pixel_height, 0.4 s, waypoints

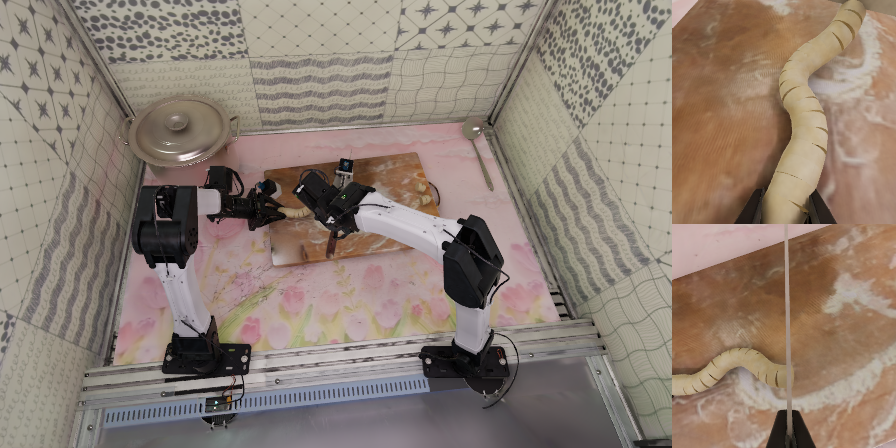R 27 793 523, 8 76 65, 98 5 -17, 3. L -138 909 576, 85 48 22, 25 0 -97, 26. Camera 944, 2 86 51, 100 -2 0

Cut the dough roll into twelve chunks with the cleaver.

R348207147497503491497 L281212034500500500499
